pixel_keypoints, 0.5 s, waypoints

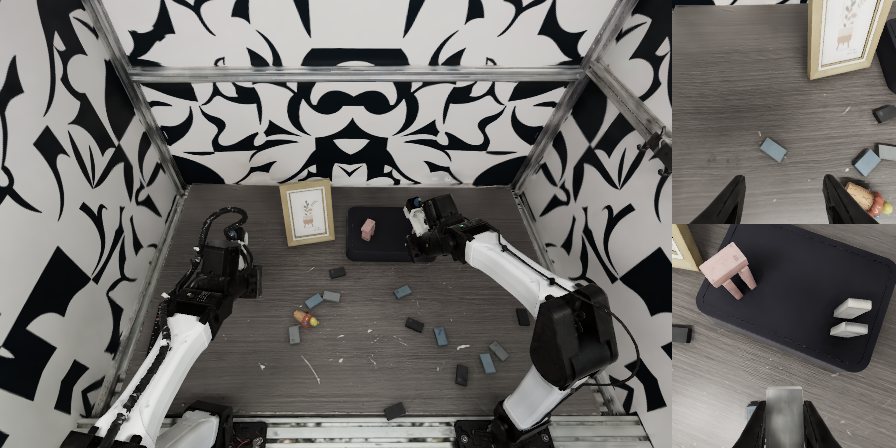R 200 60 926, -22 14 97, 93 -27 25, 23. L -209 113 834, 3 -11 99, 100 4 -3, 55. Camera 900, 1 -62 -79

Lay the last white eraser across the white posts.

R606511532581519534592516527 L382608484417585487381583485
